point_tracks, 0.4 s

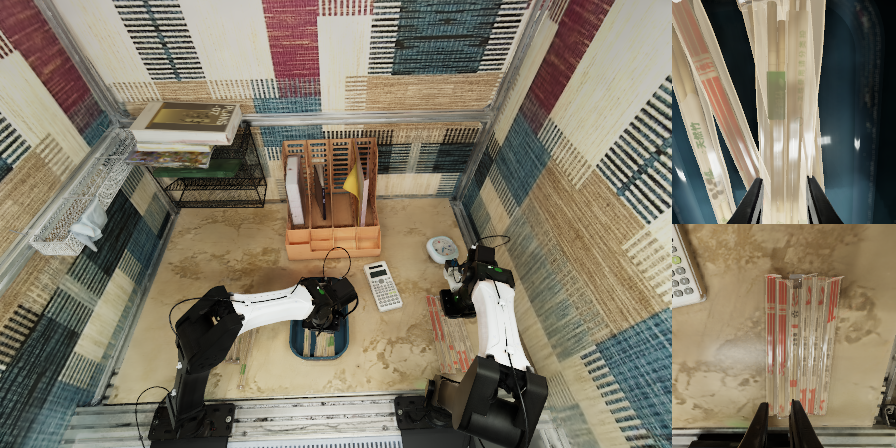R 313 235 822, 0 51 86, 100 -3 2, 17. L -36 299 908, 3 50 87, 99 8 -7, 29. Camera 915, -1 -63 -77
0: (468.6, 297.6, 0.719)
1: (444.9, 311.1, 0.822)
2: (458.7, 310.7, 0.822)
10: (321.2, 314.7, 0.804)
11: (332.0, 325.0, 0.906)
12: (315.8, 323.3, 0.910)

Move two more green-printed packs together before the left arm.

0: (464.2, 297.3, 0.720)
1: (433.7, 311.1, 0.822)
2: (462.1, 310.2, 0.824)
10: (321.4, 315.0, 0.803)
11: (327.4, 324.9, 0.907)
12: (320.8, 324.2, 0.908)
